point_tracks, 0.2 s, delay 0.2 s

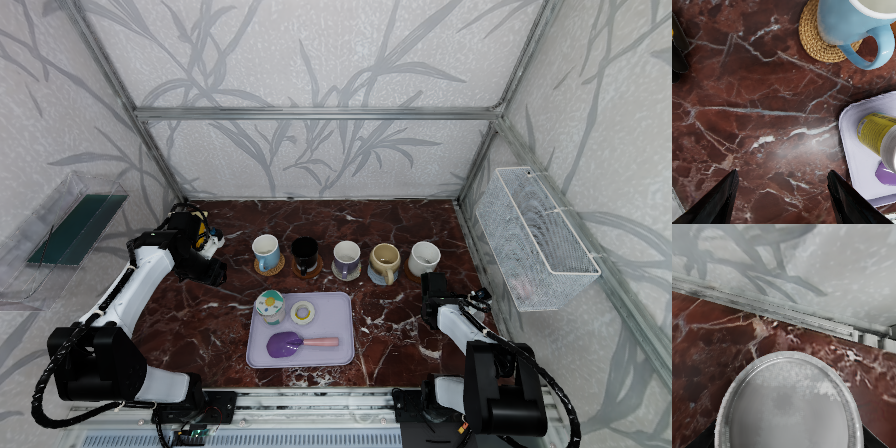R 378 270 848, 74 26 62, 29 72 -64, 69. L -352 149 829, 6 44 90, 97 19 -16, 71. Camera 883, 0 -64 -77
0: (445.4, 314.4, 0.773)
1: (457.9, 303.5, 0.876)
2: (475.5, 331.8, 0.819)
10: (190.4, 262.9, 0.721)
11: (226.5, 280.0, 0.821)
12: (197.7, 272.9, 0.836)

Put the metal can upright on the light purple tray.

0: (446.4, 311.4, 0.768)
1: (461.7, 300.4, 0.865)
2: (477.7, 327.4, 0.812)
10: (190.4, 262.8, 0.721)
11: (226.4, 279.9, 0.821)
12: (197.8, 272.8, 0.836)
